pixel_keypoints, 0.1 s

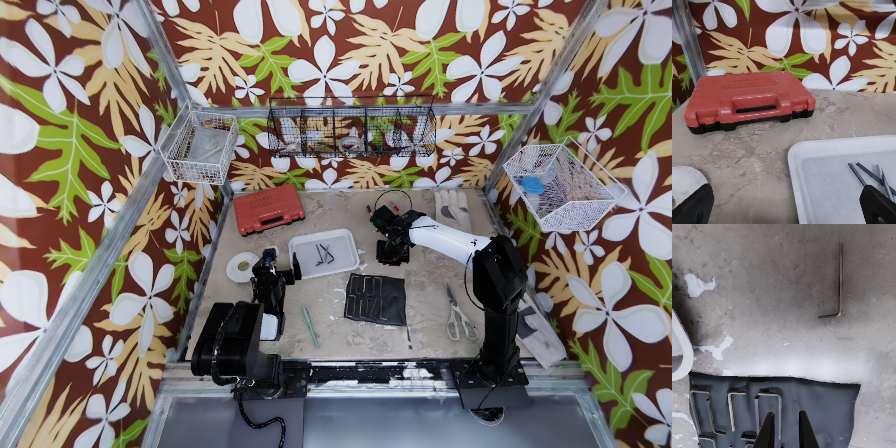R 173 129 923, -5 53 85, 99 13 -2, 13. L -183 109 888, -6 -67 74, 100 -8 0, 94. Camera 892, -2 -61 -79

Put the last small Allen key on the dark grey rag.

R564516534551541529564542530 L440596500461548500427552500
